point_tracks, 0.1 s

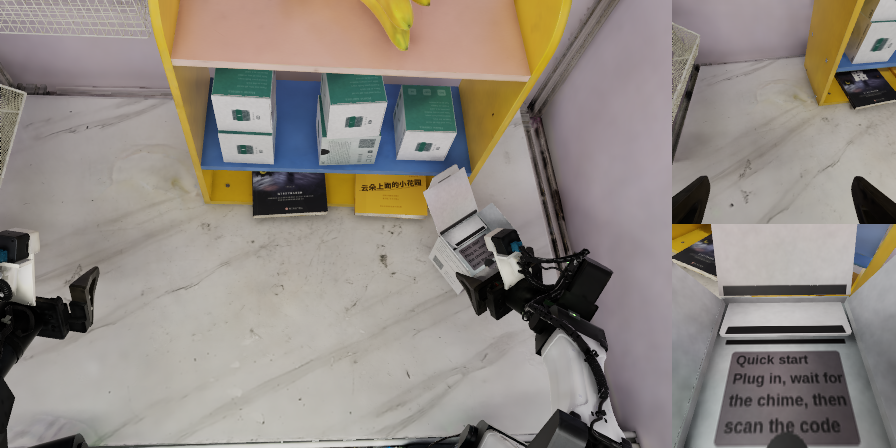R 249 71 913, -47 -41 78, 84 -49 25, 80. L -381 63 721, 8 -58 81, 99 15 2, 94. Camera 950, 8 -42 -90
0: (534.2, 301.9, 0.819)
1: (458.4, 280.1, 0.900)
2: (502.9, 250.5, 0.925)
10: (4.4, 336.4, 0.624)
11: (97.6, 276.4, 0.722)
12: (14.2, 263.7, 0.720)

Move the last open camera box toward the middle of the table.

0: (515.0, 308.0, 0.848)
1: (438.8, 297.3, 0.914)
2: (468.4, 263.5, 0.946)
10: (4.5, 336.5, 0.624)
11: (97.7, 276.4, 0.722)
12: (14.1, 263.6, 0.720)
